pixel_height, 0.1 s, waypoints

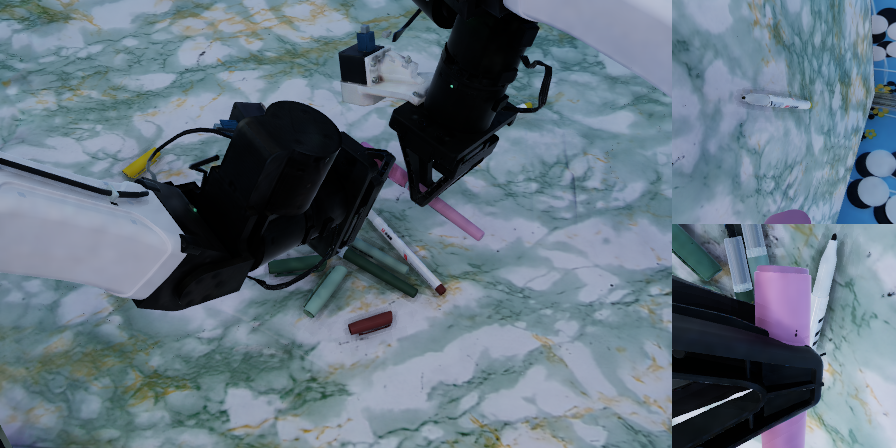R 81 610 386, -22 94 -25, 64 33 70, 10. L 40 614 412, 59 49 65, 33 -87 35, 17. Camera 707, 0 87 50, 100 0 0

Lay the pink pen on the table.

R404163103512500509490 L405184095496513495483
